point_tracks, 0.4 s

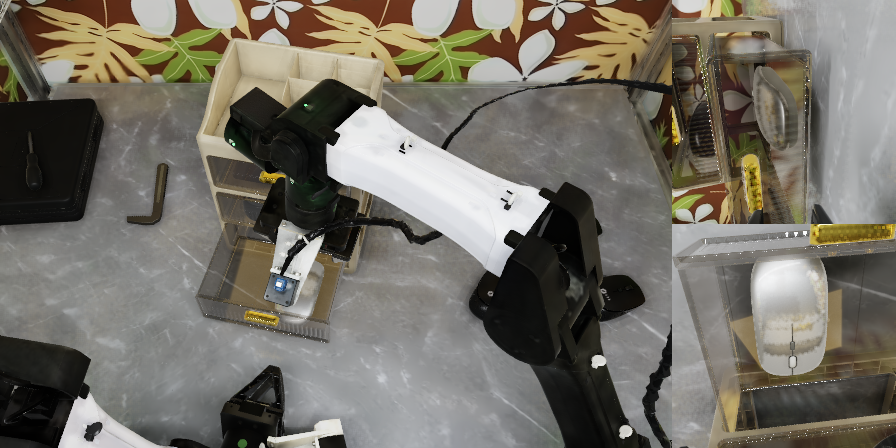R -35 26 749, -7 48 88, -95 -29 9, 73. L -81 198 744, 23 -63 74, -8 75 66, 21. Camera 779, 0 -57 -82
0: (311.3, 196.1, 0.643)
1: (343.5, 255.5, 0.745)
2: (274.3, 233.8, 0.753)
10: (238.8, 468.0, 0.655)
11: (272.3, 388.7, 0.758)
12: (272.4, 370.1, 0.731)

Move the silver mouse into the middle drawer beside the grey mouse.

0: (295.5, 193.2, 0.644)
1: (330.3, 254.5, 0.744)
2: (259.3, 236.1, 0.750)
10: (238.9, 468.1, 0.655)
11: (272.4, 388.7, 0.758)
12: (272.5, 370.2, 0.731)
